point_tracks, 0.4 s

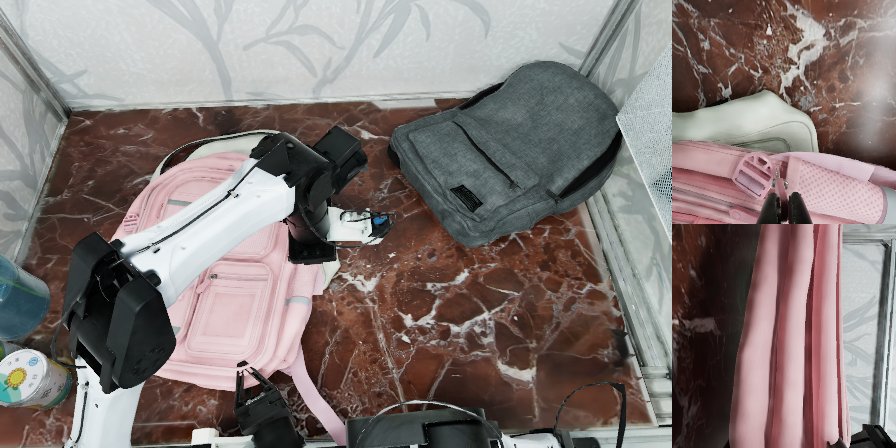R -134 229 705, -47 -69 54, -9 -58 -81, 40. L -31 44 751, 7 45 89, 7 89 -46, 5. Camera 789, -2 -48 -87
0: (280.5, 449.5, 0.640)
1: (253.0, 380.1, 0.730)
2: (243.5, 367.8, 0.681)
10: (307.6, 216.4, 0.645)
11: (317.5, 258.0, 0.746)
12: (316.7, 243.9, 0.757)

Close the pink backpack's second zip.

0: (280.5, 449.5, 0.640)
1: (250.0, 376.2, 0.714)
2: (246.8, 372.0, 0.697)
10: (307.4, 216.6, 0.647)
11: (317.6, 264.8, 0.742)
12: (316.2, 242.6, 0.761)
